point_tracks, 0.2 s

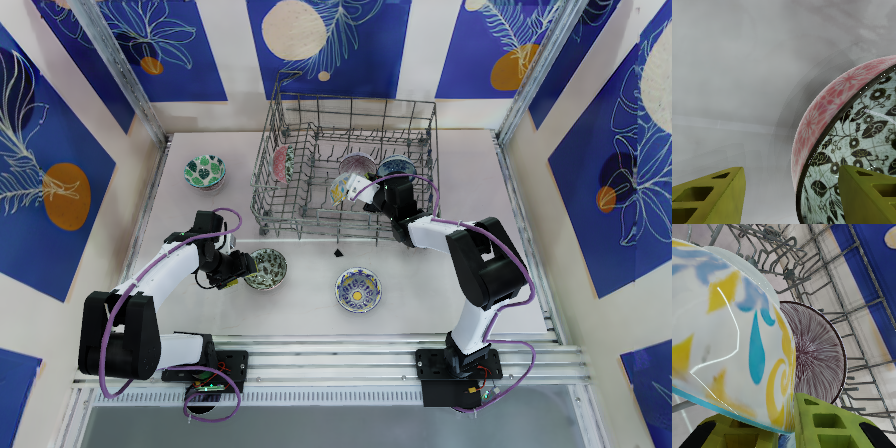R 80 -119 1019, -42 -53 74, 41 -84 -37, 6. L -243 138 974, 33 37 87, 88 -44 -14, 45. Camera 960, -1 -51 -86
0: (387.9, 201.7, 0.931)
1: (363.0, 184.9, 1.024)
2: (367.1, 176.6, 1.015)
10: (215.9, 263.5, 0.870)
11: (254.3, 271.1, 0.969)
12: (233.2, 281.6, 0.979)

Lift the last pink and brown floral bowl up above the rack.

0: (387.5, 201.4, 0.930)
1: (362.8, 184.0, 1.023)
2: (365.9, 177.6, 1.016)
10: (215.9, 263.5, 0.870)
11: (254.3, 270.7, 0.970)
12: (232.9, 281.4, 0.979)
